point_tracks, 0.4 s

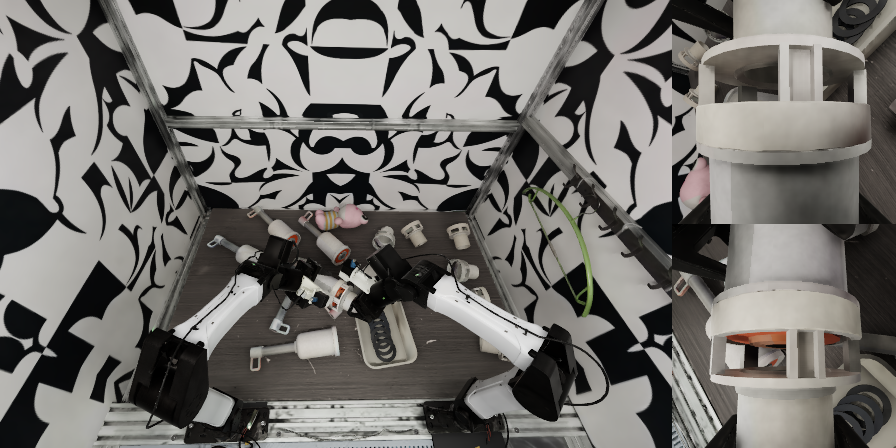R 56 219 765, -54 47 70, 54 -45 71, 52. L -41 177 810, 71 29 64, -41 91 4, 71. Camera 900, 4 -65 -76
0: (386.3, 291.9, 0.680)
1: (350.2, 314.4, 0.739)
2: (363.1, 296.9, 0.790)
10: (287.1, 278.9, 0.734)
11: (315.3, 300.3, 0.812)
12: (328.2, 271.5, 0.808)

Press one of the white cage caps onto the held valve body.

0: (385.6, 290.7, 0.682)
1: (350.4, 310.8, 0.746)
2: (360.8, 296.3, 0.787)
10: (286.8, 278.6, 0.735)
11: (316.2, 297.4, 0.813)
12: (327.0, 273.0, 0.810)
